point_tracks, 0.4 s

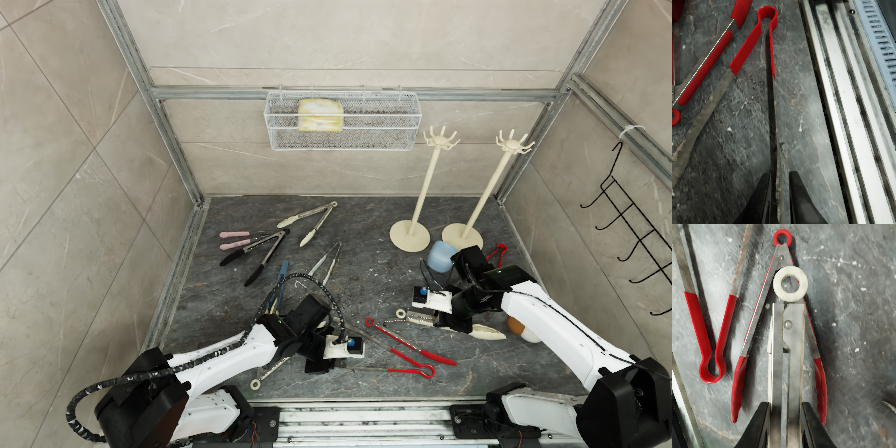R 259 242 807, -34 54 77, 22 -75 62, 24. L 14 336 779, 63 55 54, -12 76 -64, 14. Camera 886, 1 -64 -77
0: (469.2, 302.6, 0.715)
1: (437.8, 327.5, 0.793)
2: (438.2, 311.2, 0.821)
10: (308.5, 343.8, 0.714)
11: (340.9, 368.2, 0.769)
12: (342.4, 353.8, 0.790)

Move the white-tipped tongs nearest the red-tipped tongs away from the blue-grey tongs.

0: (486.5, 322.2, 0.714)
1: (452.7, 338.7, 0.803)
2: (453.5, 331.4, 0.815)
10: (308.4, 343.8, 0.714)
11: (340.8, 368.3, 0.768)
12: (342.4, 353.8, 0.790)
